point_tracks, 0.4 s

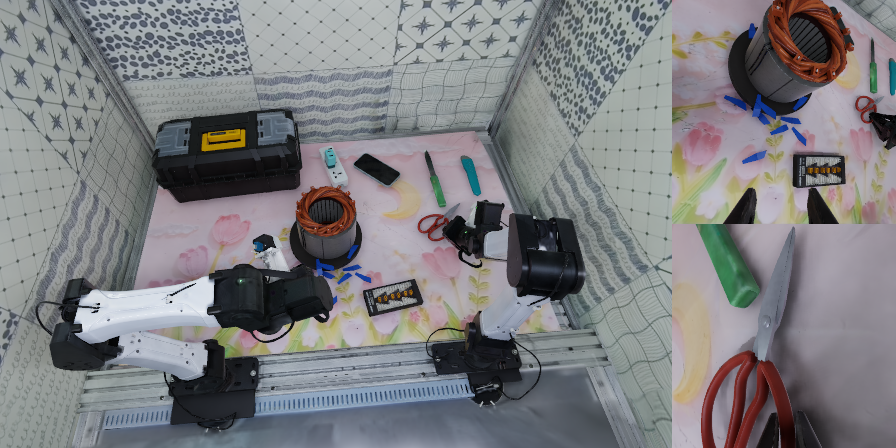R 321 19 1069, -23 -16 96, 74 62 28, 9. L -69 109 763, 21 -20 96, 85 -45 -28, 31. Camera 930, -2 -54 -84
0: (471.9, 238.9, 0.954)
1: (444.5, 227.7, 1.065)
2: (451.0, 233.8, 1.073)
10: (282.1, 299.9, 0.648)
11: (312.6, 271.8, 0.756)
12: (292.2, 282.0, 0.770)

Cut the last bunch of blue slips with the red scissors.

0: (470.6, 240.7, 0.955)
1: (440.8, 227.4, 1.063)
2: (452.0, 237.9, 1.077)
10: (282.1, 300.0, 0.648)
11: (312.6, 271.8, 0.756)
12: (292.3, 282.0, 0.770)
